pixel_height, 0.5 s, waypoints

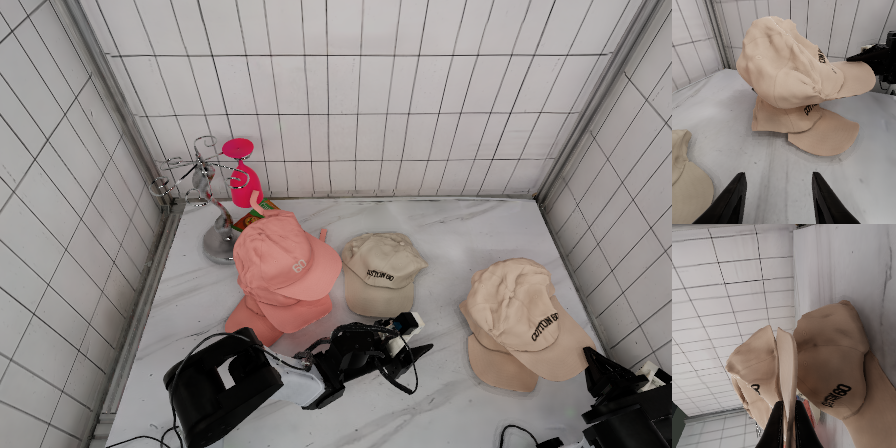R 506 782 304, -21 16 97, -3 99 -17, 7. L 169 769 337, 89 20 40, 41 1 -91, 45. Camera 903, 0 77 64, 100 0 0

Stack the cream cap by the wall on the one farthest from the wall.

R584361099500501498493 L420337134500500500501
